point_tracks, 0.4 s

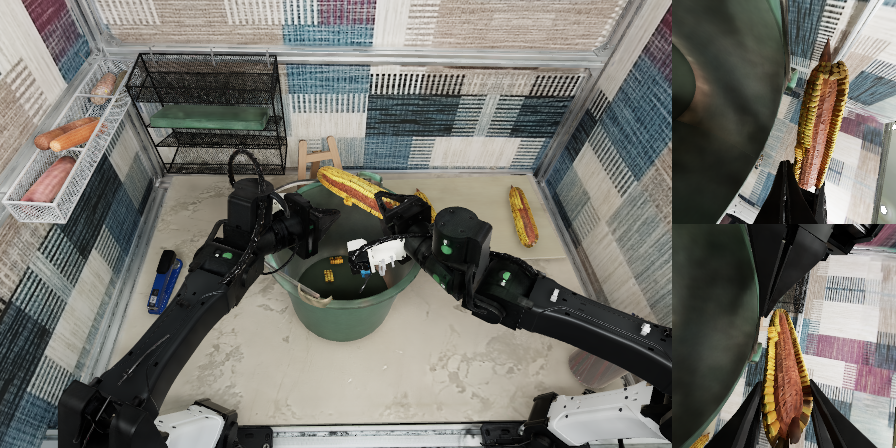R 83 -29 706, -50 -57 65, -17 -67 -72, 47. L -6 -18 745, 75 -28 61, 6 -88 -48, 0. Camera 885, 1 -62 -79
0: (429.3, 249.1, 0.628)
1: (385.7, 220.4, 0.730)
2: (382.2, 193.1, 0.682)
10: (278.1, 233.0, 0.672)
11: (333.0, 209.1, 0.740)
12: (332.3, 218.8, 0.750)

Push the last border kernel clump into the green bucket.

0: (428.7, 250.0, 0.627)
1: (383.8, 212.7, 0.714)
2: (382.6, 203.4, 0.697)
10: (275.1, 228.3, 0.658)
11: (331.9, 203.7, 0.724)
12: (331.2, 213.5, 0.734)
